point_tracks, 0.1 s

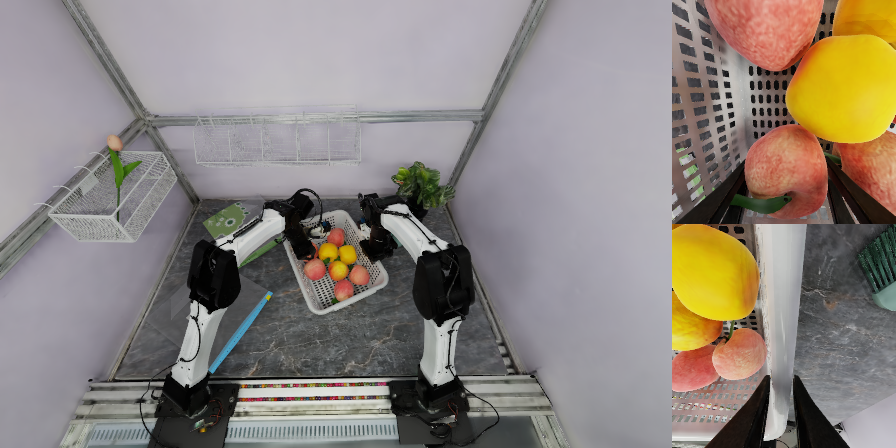R 131 118 799, 2 67 75, 91 -32 26, 26. L -107 95 878, 20 54 82, 41 71 -57, 65. Camera 791, 0 -64 -77
0: (379.9, 237.0, 0.710)
1: (369.5, 262.1, 0.793)
2: (381.6, 257.2, 0.806)
10: (295.5, 233.6, 0.780)
11: (310.9, 259.4, 0.854)
12: (302.8, 241.3, 0.902)

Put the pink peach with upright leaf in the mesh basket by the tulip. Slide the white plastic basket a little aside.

0: (379.1, 235.8, 0.713)
1: (370.0, 259.5, 0.800)
2: (379.4, 255.6, 0.809)
10: (295.2, 233.6, 0.779)
11: (310.4, 258.8, 0.855)
12: (302.8, 241.9, 0.900)
